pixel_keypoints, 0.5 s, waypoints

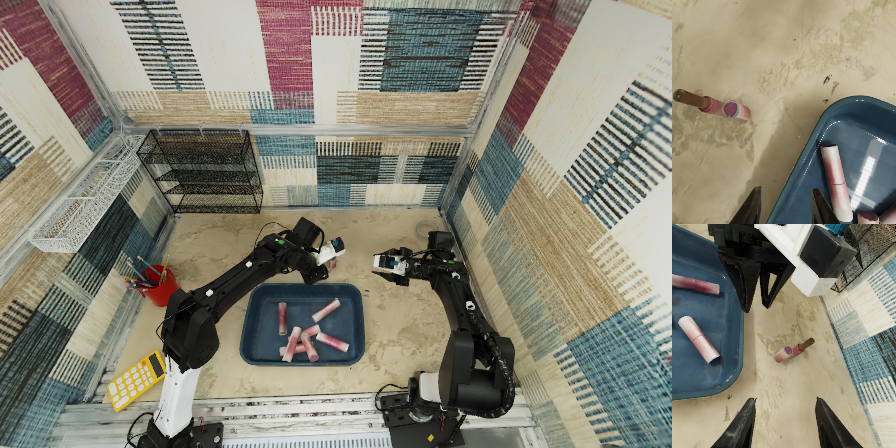R 120 115 842, -82 -2 58, 15 -97 18, 44. L -42 145 894, 41 37 83, 43 72 -54, 36. Camera 911, 2 -66 -75

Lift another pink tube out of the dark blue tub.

R582566500540574501543545499 L458570452480614433482583446
